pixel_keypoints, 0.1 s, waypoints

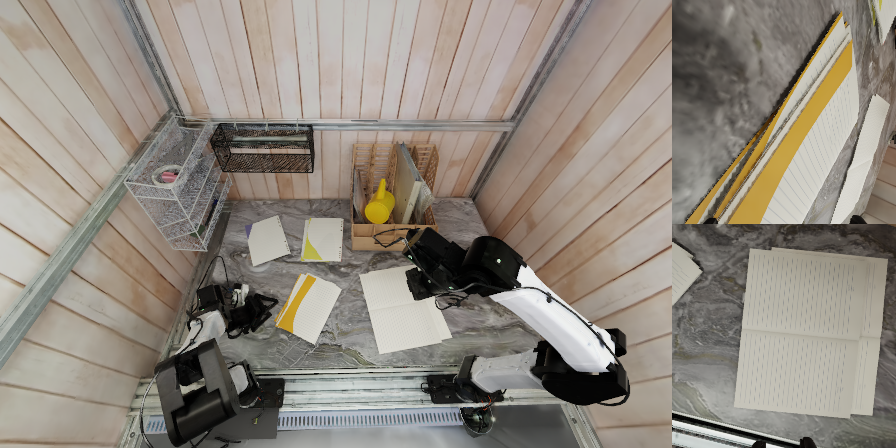R 195 141 648, -12 27 95, 96 -22 19, 17. L -206 268 847, 64 1 76, 47 -79 -39, 57. Camera 884, 1 -63 -77

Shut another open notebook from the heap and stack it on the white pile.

R598575533568586523578579526 L399639484442616480429639488
